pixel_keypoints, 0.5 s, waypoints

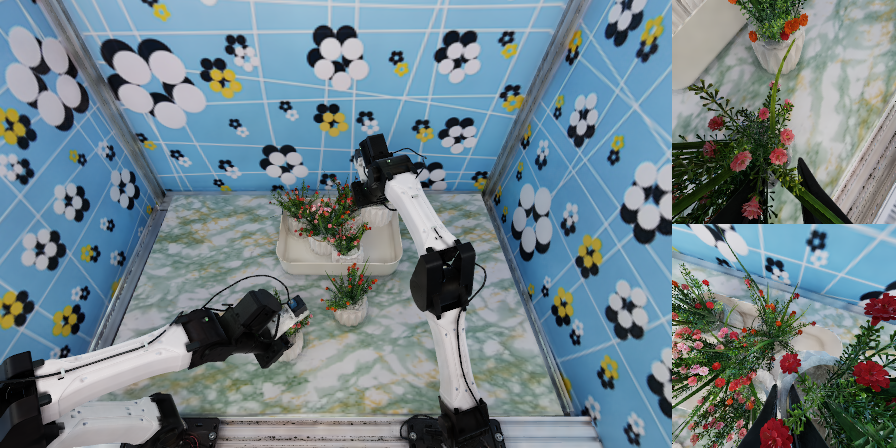R 81 -69 949, -15 17 97, 95 -23 19, 12. L -116 263 784, 43 31 85, 59 62 -52, 33. Camera 882, -1 -64 -77

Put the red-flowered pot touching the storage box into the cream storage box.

R546439498531457500537455498 L419670503459687499447656504
